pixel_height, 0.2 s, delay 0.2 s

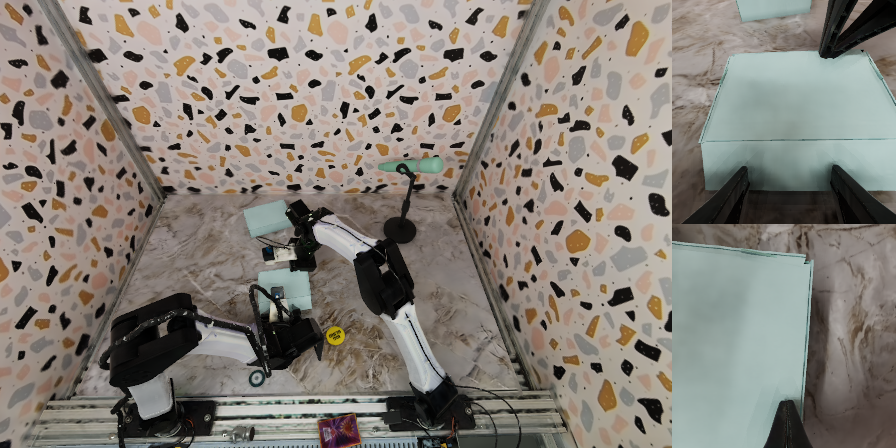R -118 802 518, -40 92 -3, -23 -7 97, 0. L -142 824 390, -16 53 84, 98 1 18, 57. Camera 858, 1 75 66, 100 -1 0

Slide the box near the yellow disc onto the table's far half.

R295271050497500498500 L282311035499500500501
